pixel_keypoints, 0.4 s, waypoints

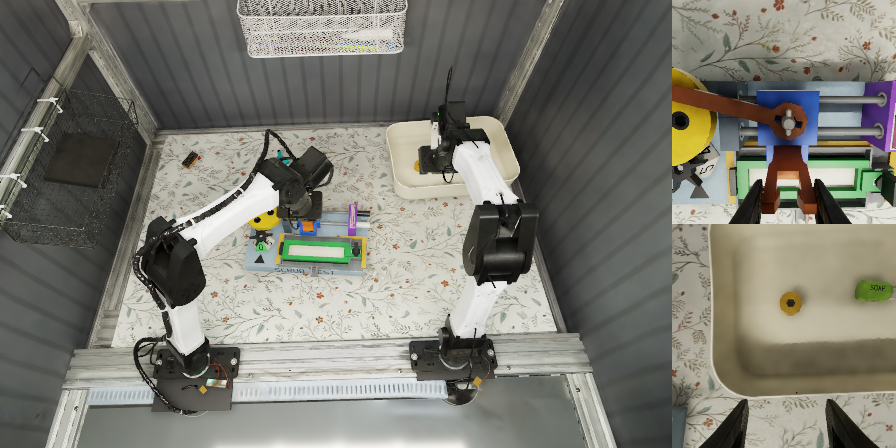R 256 -157 1011, 0 2 100, 100 -5 0, 55. L -77 -26 957, 7 21 97, 100 3 -8, 32. Camera 959, -3 -50 -86

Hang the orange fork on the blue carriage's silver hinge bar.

R609398500581413500611411500 L461494501477515499459514498
